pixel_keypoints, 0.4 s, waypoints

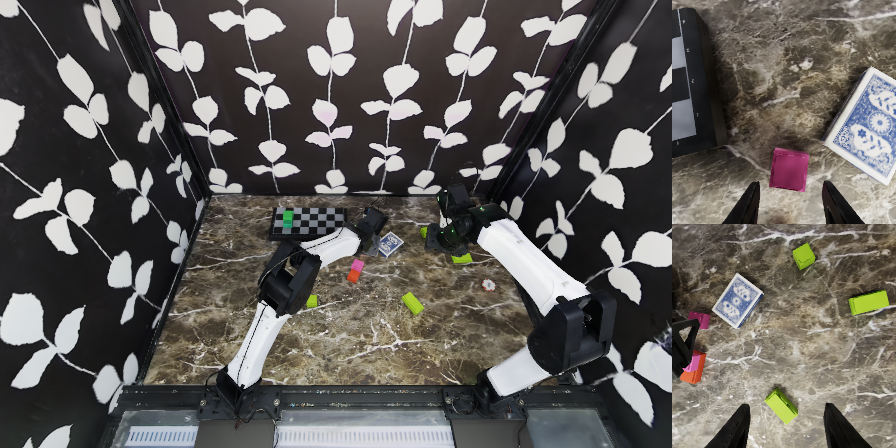R 282 61 845, -3 28 96, 98 21 -3, 51. L 94 70 1021, 12 11 99, 97 19 -14, 44. Camera 884, 2 -64 -77

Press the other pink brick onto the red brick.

R617517503586528503614538502 L526530504535534504519530502
